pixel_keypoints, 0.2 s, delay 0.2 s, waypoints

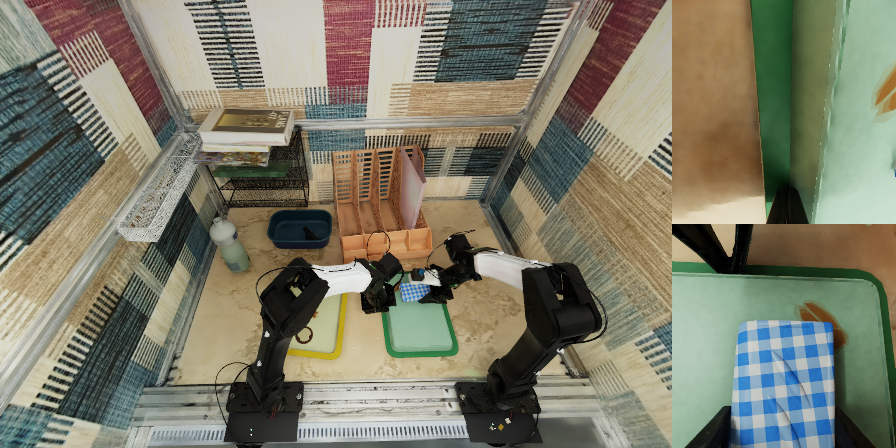R 273 217 915, -58 51 64, -2 -79 62, 59. L 154 274 909, 34 62 71, 94 -24 -24, 0. Camera 882, -3 -66 -75

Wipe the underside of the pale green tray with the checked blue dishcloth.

R610564536583598543581583517 L538605504549631504543632503
